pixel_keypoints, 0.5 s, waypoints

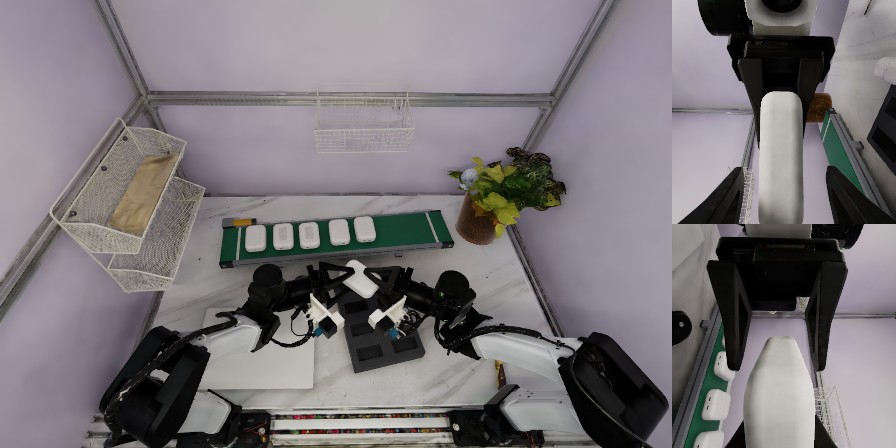R 75 121 757, -90 -33 27, 1 -65 -76, 27. L 27 128 755, 96 -20 20, -2 66 75, 57. Camera 887, 1 -64 -77

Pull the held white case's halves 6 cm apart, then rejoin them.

R583609501532584494534573510 L463604496514589476515579520
